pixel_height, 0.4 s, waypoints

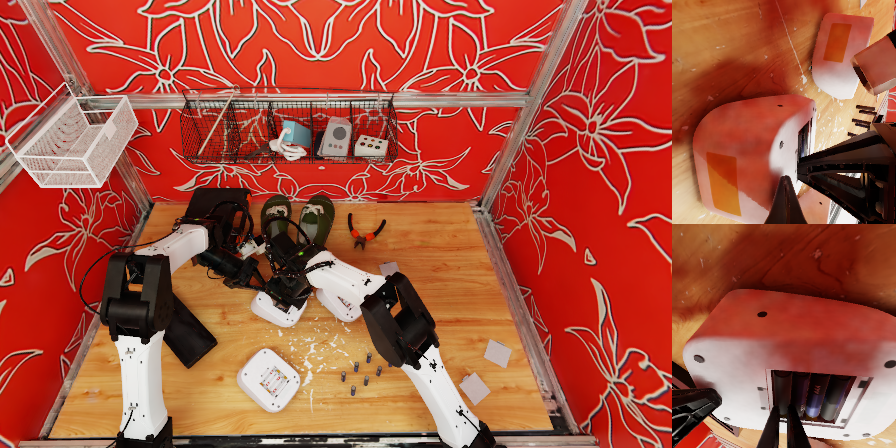R -150 823 460, -44 90 5, 82 42 -39, 4. L -190 807 495, 70 70 -14, 64 -71 -30, 0. Camera 873, 0 75 67, 100 0 0

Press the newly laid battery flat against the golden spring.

R285300066502502495542 L261292051497501507500
